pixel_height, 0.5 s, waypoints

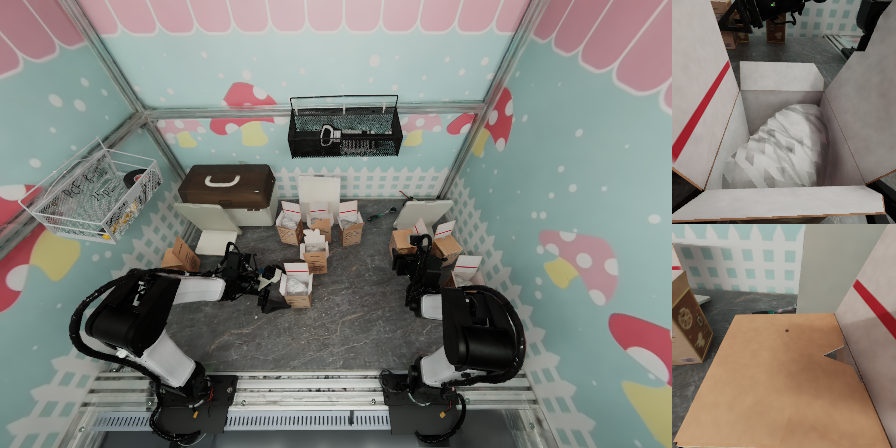R 242 704 455, -9 33 94, 100 -1 10, 69. L -153 728 313, 96 29 -4, -2 -5 -100, 93. Camera 795, 0 77 63, 100 0 0

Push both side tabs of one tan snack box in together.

R408255062501512501490 L273286094500496512501
